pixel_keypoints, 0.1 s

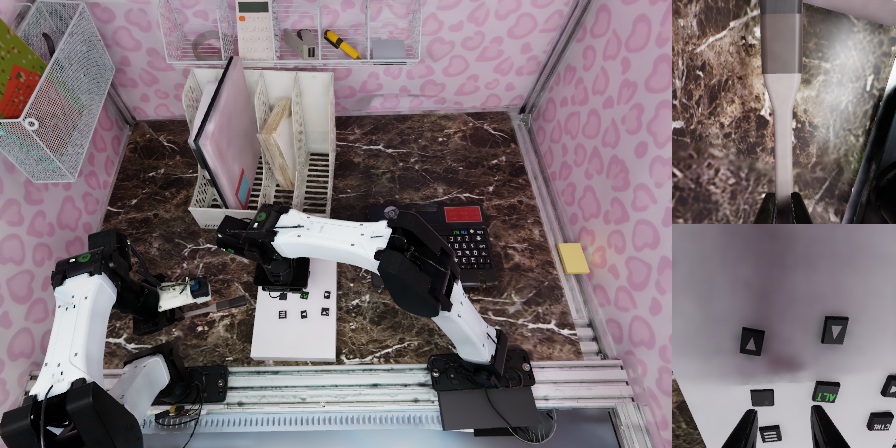R -100 132 849, 4 50 87, 100 3 -6, 33. L -314 181 808, 28 43 86, 24 83 -50, 10. Camera 875, -2 -50 -87

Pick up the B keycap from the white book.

R439563494434598495463600494 L301611500344643503343628497
